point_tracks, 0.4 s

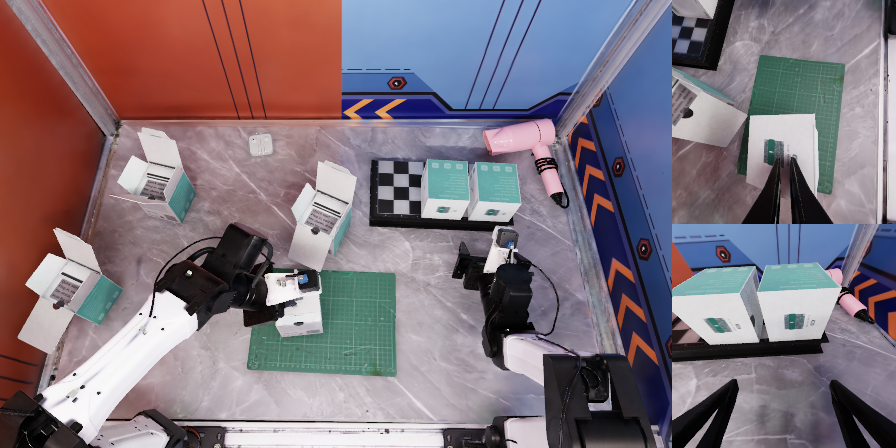R 314 56 949, 9 -63 77, 99 11 -3, 94. L -86 139 831, 53 26 81, 12 92 -37, 9. Camera 950, -1 -44 -90
0: (496.3, 293.1, 0.856)
1: (458.7, 247.6, 0.951)
2: (513.2, 253.5, 0.947)
10: (243.5, 290.9, 0.734)
11: (289.6, 307.9, 0.825)
12: (288.3, 292.2, 0.836)

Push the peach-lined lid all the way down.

0: (496.3, 293.1, 0.856)
1: (458.7, 247.5, 0.951)
2: (513.2, 253.4, 0.947)
10: (260.9, 299.8, 0.750)
11: (294.8, 320.9, 0.846)
12: (293.6, 305.9, 0.859)
